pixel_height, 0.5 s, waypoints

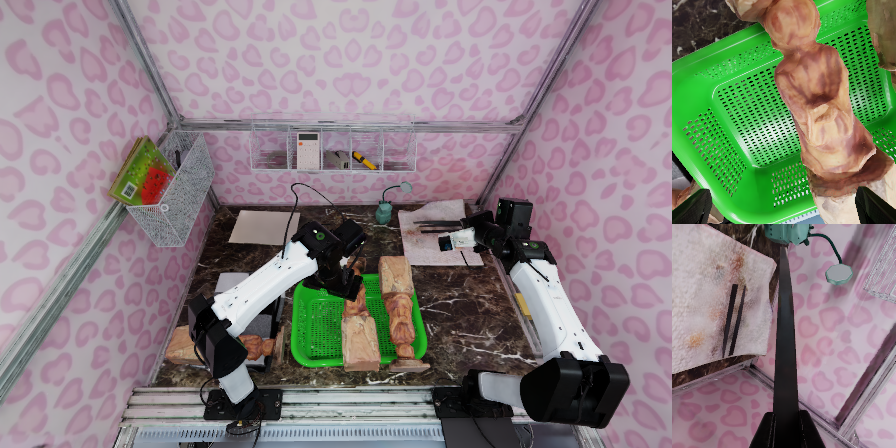R 363 612 517, -10 57 81, -32 -79 52, 15. L -6 676 343, 12 99 8, 94 -9 -34, 91. Camera 889, -1 76 65, 100 1 0

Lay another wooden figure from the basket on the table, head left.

R465224277500500500485 L357294196499455508501
